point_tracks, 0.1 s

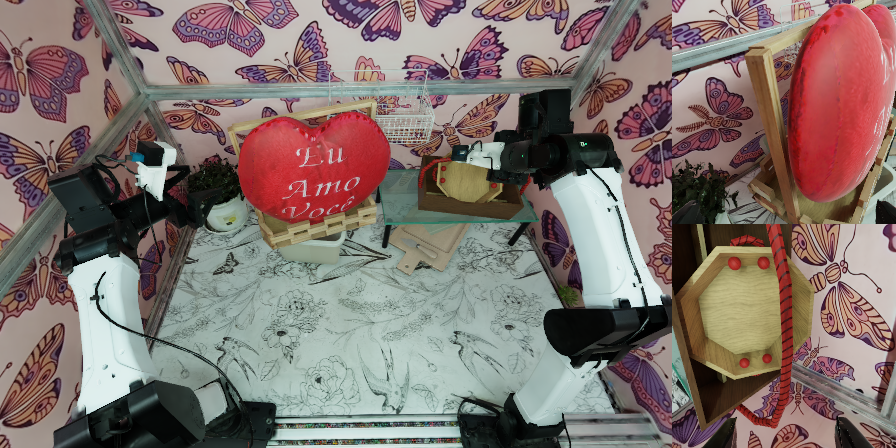R 358 -145 672, 12 -18 98, 9 -98 -19, 47. L -266 -83 592, 56 -52 65, 81 50 -30, 89. Camera 800, -1 -63 -77
0: (522.3, 157.3, 0.555)
1: (493.4, 174.2, 0.679)
2: (499.1, 143.7, 0.666)
10: (140.7, 211.9, 0.514)
11: (219.9, 195.1, 0.575)
12: (182.2, 169.5, 0.608)

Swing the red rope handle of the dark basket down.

0: (520.9, 157.3, 0.559)
1: (492.9, 174.1, 0.683)
2: (498.4, 144.3, 0.670)
10: (140.7, 211.9, 0.514)
11: (220.1, 195.3, 0.575)
12: (182.0, 169.4, 0.608)
